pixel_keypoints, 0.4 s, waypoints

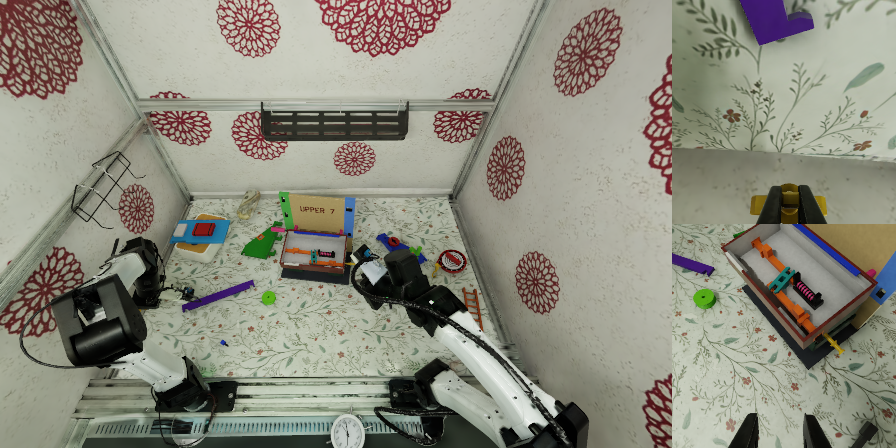R 68 149 745, -54 -1 84, 71 -55 45, 25. L -562 243 859, -36 65 67, 12 74 -66, 10. Camera 879, 0 -64 -77

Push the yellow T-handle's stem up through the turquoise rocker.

R558598500 L312587494315621500317612492
